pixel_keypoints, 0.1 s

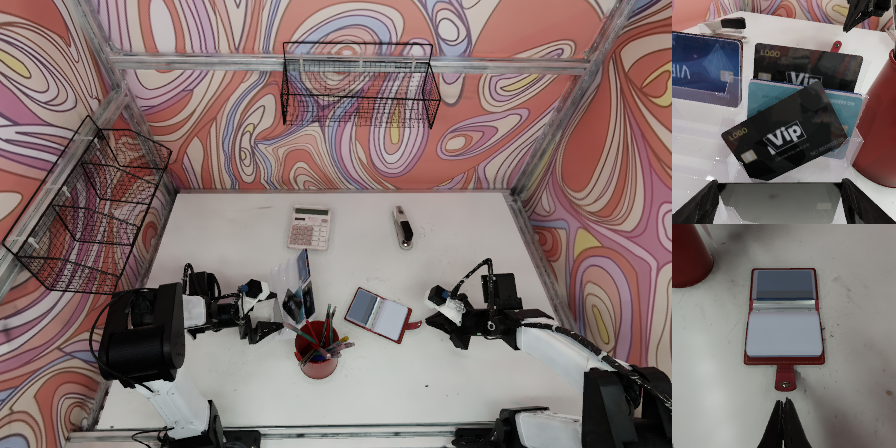R 225 232 866, -68 19 71, 42 -70 58, 0. L -148 213 899, 89 1 46, 32 70 -64, 85. Camera 891, 1 -63 -77

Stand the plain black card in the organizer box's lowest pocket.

R642646500 L393633495447648507436597495
